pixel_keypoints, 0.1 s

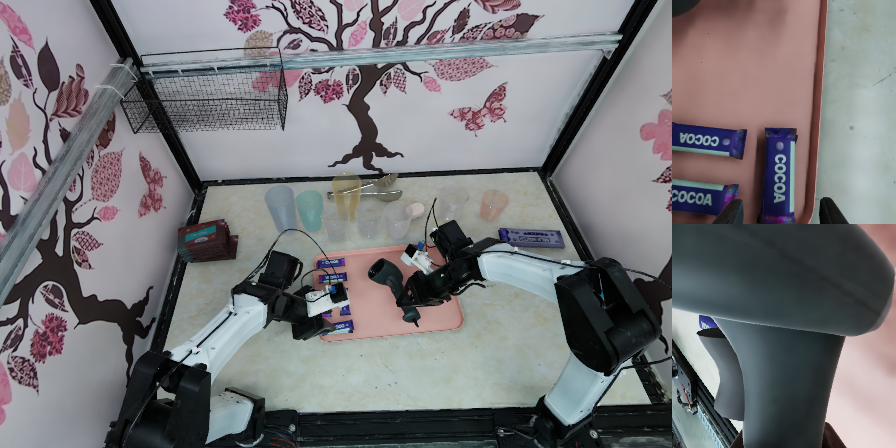R 166 186 870, -65 55 52, 71 20 67, 34. L -18 219 841, 66 36 65, 18 77 -61, 40. Camera 886, -5 -61 -79

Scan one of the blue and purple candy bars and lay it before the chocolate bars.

R610581500567616513572616487 L456626509497663505492624510
